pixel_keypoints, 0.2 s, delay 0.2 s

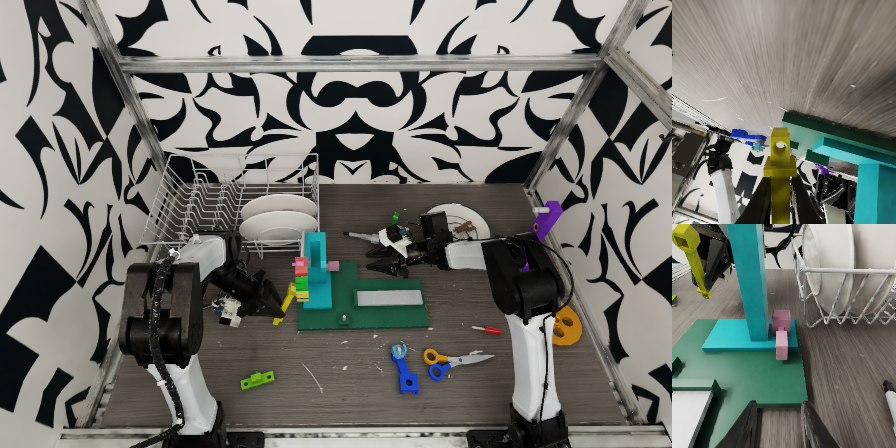R 90 95 985, -97 17 18, -2 -78 63, 31. L -131 200 880, 68 59 44, -4 -57 82, 12. Camera 887, 1 -63 -78

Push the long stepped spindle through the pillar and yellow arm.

R581544500535569498534541502 L415596514461625488461633498
